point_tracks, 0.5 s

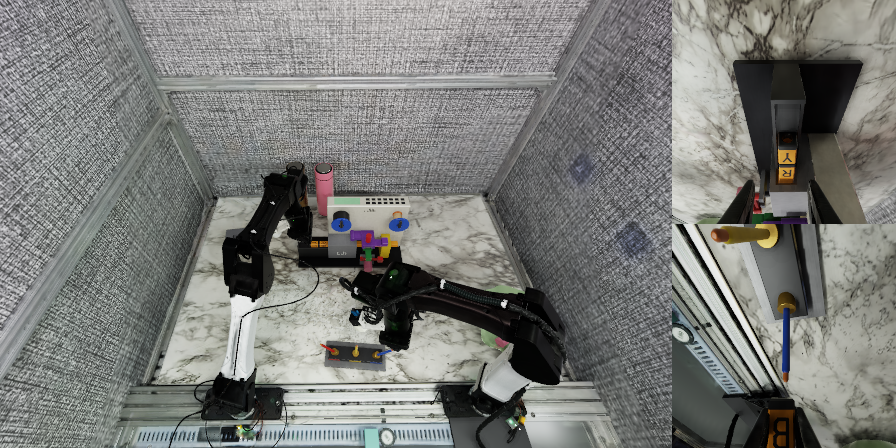R 152 302 739, 11 79 61, 34 -60 72, 16. L -90 41 956, 27 60 75, 0 -78 62, 36. Camera 887, -1 -63 -78
0: (397.4, 315.7, 0.666)
1: (395.1, 350.6, 0.726)
2: (397.8, 337.9, 0.752)
10: (294.6, 213.6, 0.865)
11: (308.9, 229.8, 0.973)
12: (307.9, 243.7, 0.938)

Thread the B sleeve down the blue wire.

0: (396.6, 318.6, 0.674)
1: (398.4, 350.4, 0.738)
2: (399.8, 343.3, 0.752)
10: (294.7, 213.6, 0.865)
11: (309.0, 229.8, 0.973)
12: (307.9, 243.7, 0.939)
